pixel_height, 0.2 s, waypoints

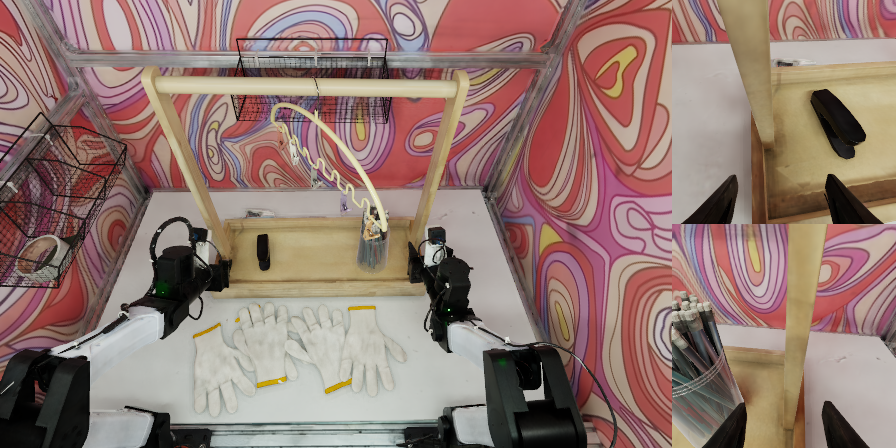R 205 719 531, -11 18 98, 99 -3 12, 56. L -301 766 514, 12 54 83, 99 -6 -11, 64. Camera 884, 0 77 64, 100 0 0

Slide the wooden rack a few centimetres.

R422243160510508504499 L211260128515515500506
